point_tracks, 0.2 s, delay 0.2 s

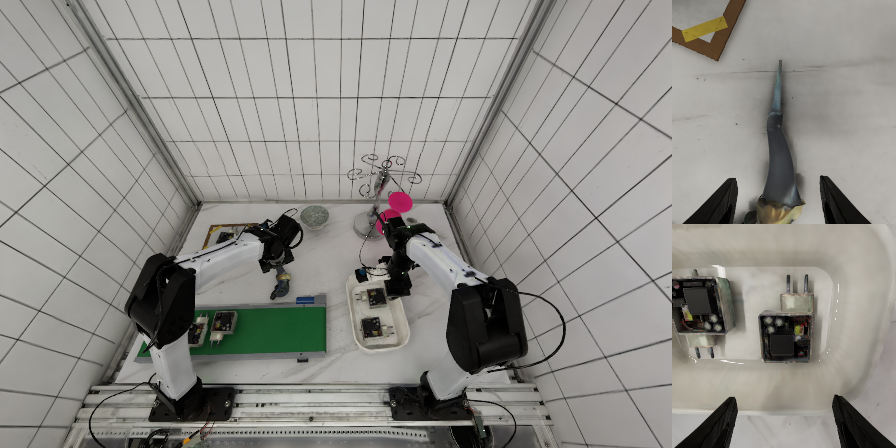R 162 190 755, -10 67 74, -10 -75 66, 73. L -204 124 840, -18 29 94, 89 -35 28, 57. Camera 800, 0 -65 -76
0: (399.8, 264.6, 0.666)
1: (392.3, 300.2, 0.724)
2: (385.1, 272.5, 0.785)
10: (274.6, 253.9, 0.727)
11: (287.1, 255.9, 0.850)
12: (265.5, 264.6, 0.829)

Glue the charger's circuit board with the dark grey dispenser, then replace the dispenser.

0: (399.8, 264.6, 0.666)
1: (392.3, 300.0, 0.724)
2: (385.1, 272.6, 0.785)
10: (276.0, 255.4, 0.728)
11: (286.8, 256.8, 0.852)
12: (265.7, 265.7, 0.828)
